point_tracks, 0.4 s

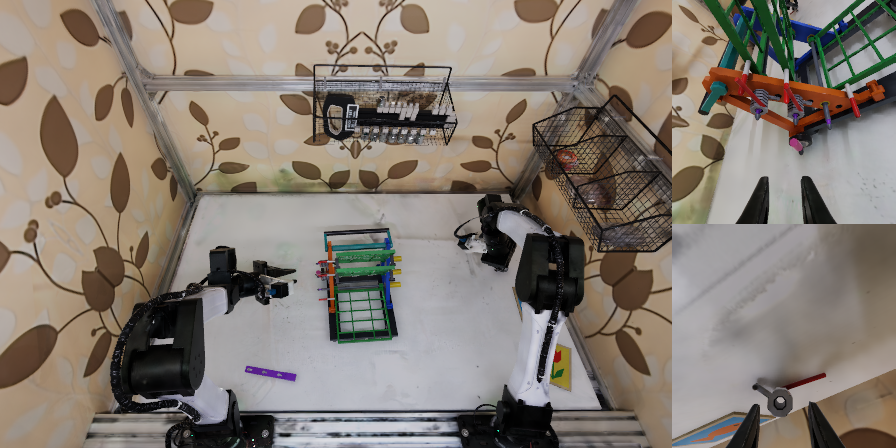R 488 116 1024, 46 57 68, 50 -80 33, 33. L -116 136 902, 84 -9 54, 5 100 9, 22. Camera 898, 0 -63 -77
0: (496.6, 241.7, 0.942)
1: (499.5, 271.1, 1.015)
2: (505.7, 255.9, 1.032)
10: (245.6, 285.1, 0.837)
11: (291.5, 284.7, 0.904)
12: (290.6, 268.7, 0.900)

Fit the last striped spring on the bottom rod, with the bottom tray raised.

0: (497.7, 244.0, 0.945)
1: (499.5, 273.3, 1.019)
2: (505.6, 258.3, 1.036)
10: (245.6, 285.1, 0.837)
11: (291.5, 284.6, 0.904)
12: (290.6, 268.8, 0.900)
